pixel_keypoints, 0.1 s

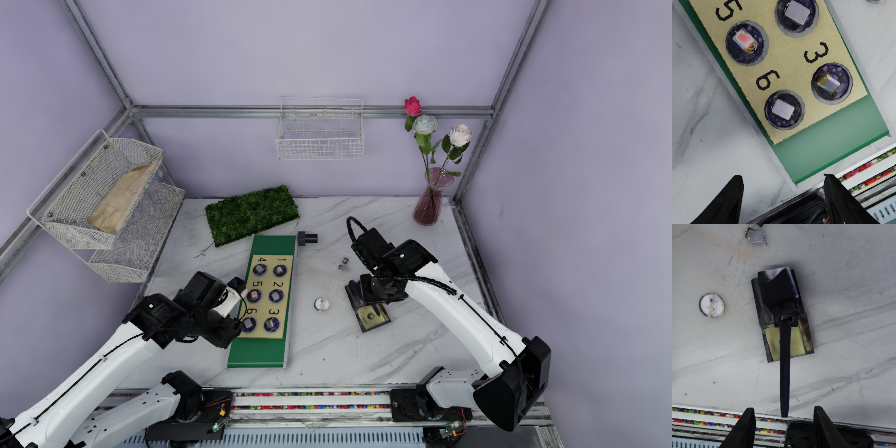R 106 178 756, -3 43 90, 99 -10 9, 40. L -272 259 761, 16 38 91, 86 40 -32, 57. Camera 897, 0 -63 -77

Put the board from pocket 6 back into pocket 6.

R551587500529607500554602500 L366649498405668495381643499
